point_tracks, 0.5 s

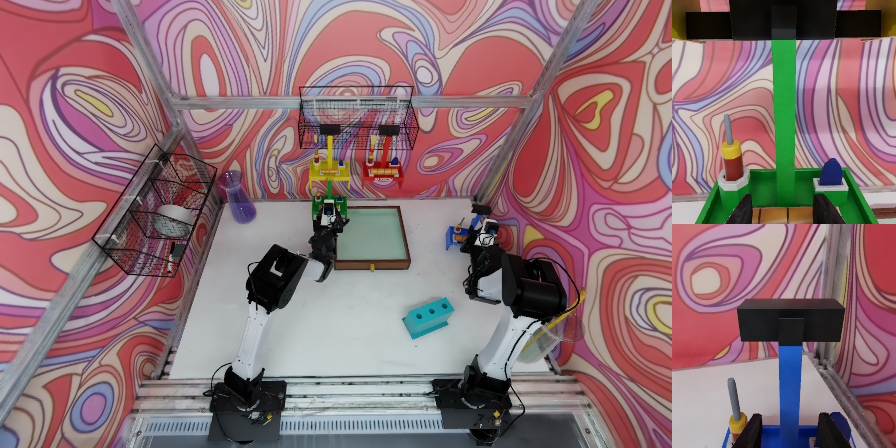R 489 18 956, 22 -75 62, 98 17 -15, 33. L -25 -61 978, 0 -86 51, 100 1 2, 32. Camera 885, -1 -64 -77
0: (480.3, 257.7, 0.881)
1: (468.8, 227.8, 0.959)
2: (484.7, 230.4, 0.952)
10: (328.6, 236.6, 0.916)
11: (336.4, 206.9, 0.978)
12: (321.6, 206.7, 0.977)

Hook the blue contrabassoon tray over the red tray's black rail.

0: (480.2, 257.7, 0.881)
1: (468.8, 227.8, 0.959)
2: (484.7, 230.3, 0.952)
10: (328.5, 234.5, 0.898)
11: (336.6, 203.6, 0.956)
12: (321.5, 203.4, 0.955)
